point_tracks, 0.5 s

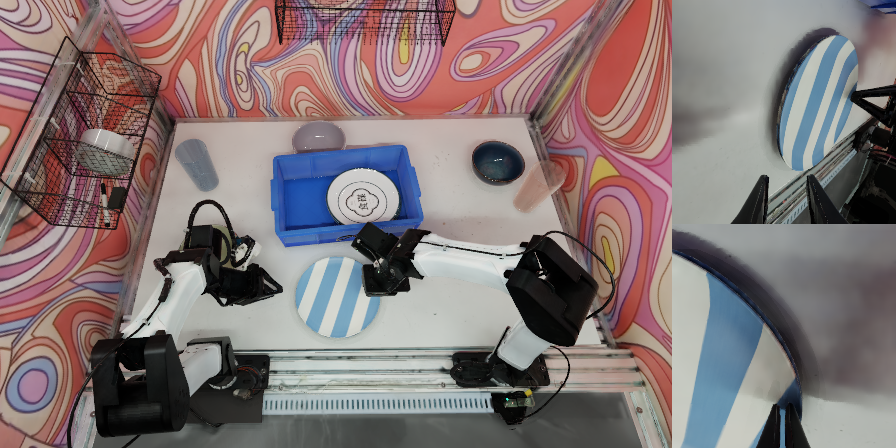R 95 158 902, -18 46 87, 98 0 20, 3. L -141 151 856, 69 27 67, 71 -40 -58, 27. Camera 896, -1 -48 -88
0: (391.1, 272.5, 0.798)
1: (371.1, 290.2, 0.900)
2: (380.2, 289.9, 0.905)
10: (226.7, 281.9, 0.776)
11: (280.1, 287.7, 0.843)
12: (267.2, 294.0, 0.870)

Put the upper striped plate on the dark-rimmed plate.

0: (391.1, 274.6, 0.805)
1: (371.8, 292.2, 0.907)
2: (380.8, 291.9, 0.911)
10: (227.6, 286.0, 0.783)
11: (282.3, 292.1, 0.842)
12: (270.1, 298.5, 0.872)
